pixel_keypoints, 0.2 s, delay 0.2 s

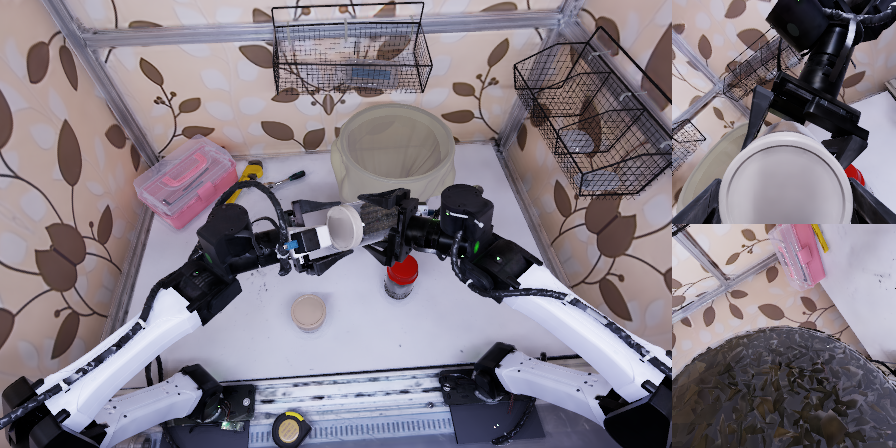R 53 -7 666, -87 -21 44, -2 92 40, 81. L 5 8 617, 94 -25 23, 25 97 3, 78. Camera 871, -2 -56 -83

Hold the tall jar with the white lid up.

R593515498530470508528514485 L438554487507515476488481519
